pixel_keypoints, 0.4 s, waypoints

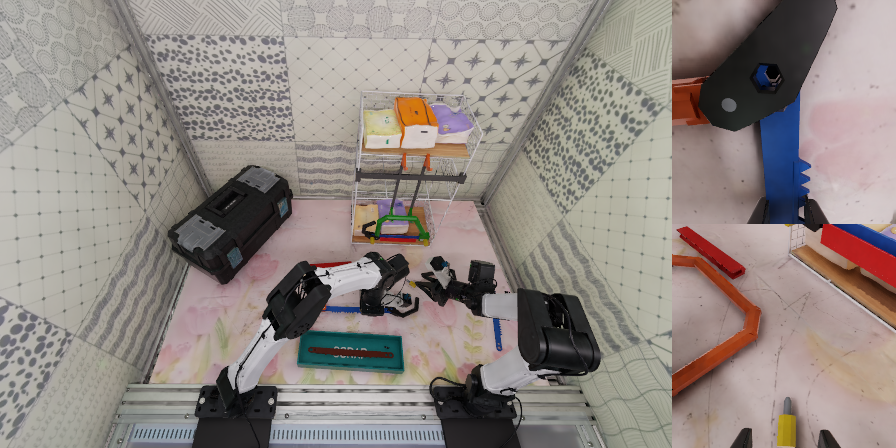R 277 180 927, -68 -13 72, 64 -59 50, 37. L 104 269 911, -2 63 77, -3 77 -63, 21. Camera 894, 1 -63 -78

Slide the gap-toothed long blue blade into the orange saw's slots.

R622600500580595497591574502 L537601500533631508532622494
